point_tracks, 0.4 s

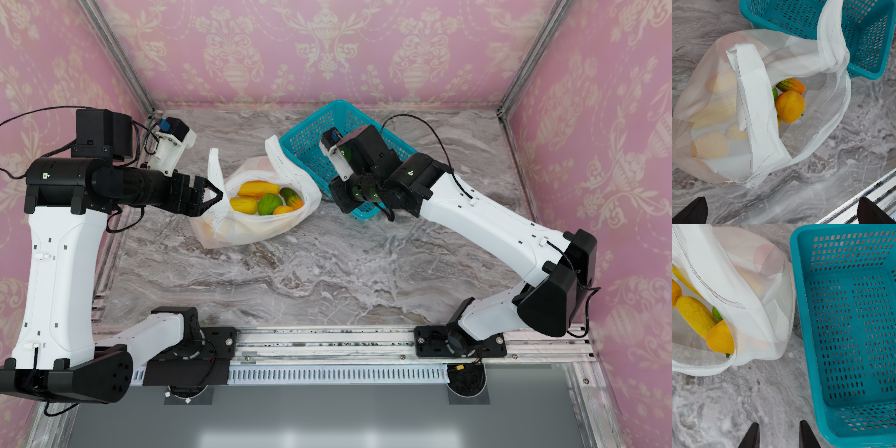R 7 -78 759, -42 -8 90, 78 -54 31, 22. L -252 -62 673, 41 -4 91, 88 25 -39, 82. Camera 872, 1 -48 -88
0: (368.0, 185.8, 0.651)
1: (331.4, 191.7, 0.753)
2: (347.0, 181.3, 0.766)
10: (141.1, 186.9, 0.564)
11: (220.6, 196.6, 0.653)
12: (179.8, 184.6, 0.693)

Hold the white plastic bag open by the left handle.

0: (368.0, 185.8, 0.651)
1: (331.3, 191.7, 0.753)
2: (347.0, 181.3, 0.766)
10: (164.0, 183.5, 0.614)
11: (234.9, 192.9, 0.704)
12: (196.2, 182.0, 0.744)
